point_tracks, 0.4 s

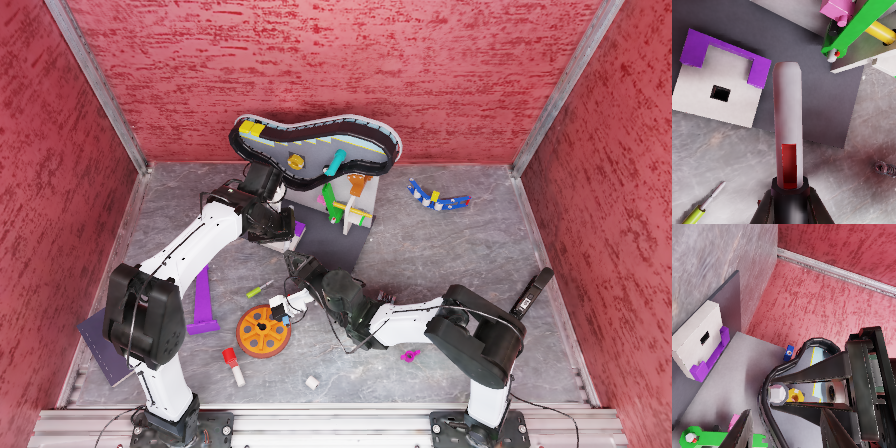R -95 78 916, -65 -54 54, -31 -46 -83, 42. L -115 22 957, 32 24 92, 95 -12 -29, 20. Camera 962, 3 -57 -82
0: (327.5, 292.9, 0.850)
1: (298.6, 264.5, 0.941)
2: (287.6, 253.6, 0.890)
10: (262.1, 220.6, 0.847)
11: (294.6, 232.5, 0.951)
12: (279.1, 234.4, 0.963)

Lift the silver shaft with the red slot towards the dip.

0: (322.5, 288.7, 0.863)
1: (295.4, 261.3, 0.956)
2: (284.2, 250.1, 0.905)
10: (262.1, 220.6, 0.847)
11: (290.7, 232.9, 0.954)
12: (282.9, 233.9, 0.960)
